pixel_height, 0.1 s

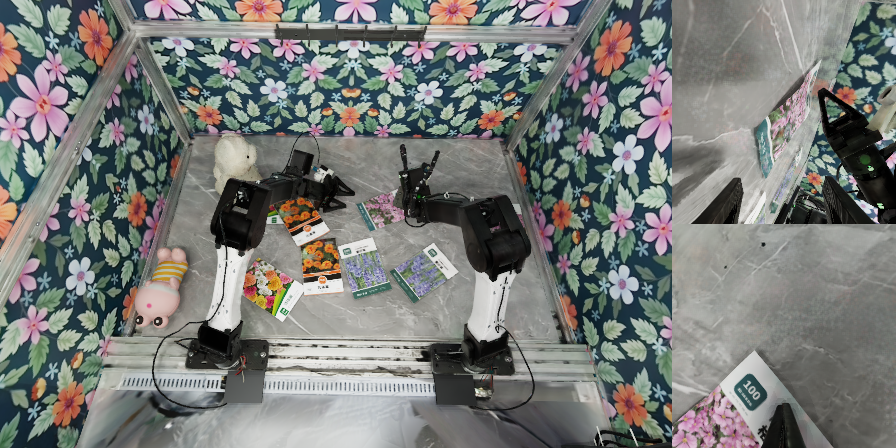R 233 920 621, 7 76 65, 93 18 -32, 0. L 38 899 603, 89 46 4, 44 -88 20, 55. Camera 948, 0 87 50, 100 0 0

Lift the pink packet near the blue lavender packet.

R408203006497501499500 L349201038499500500501
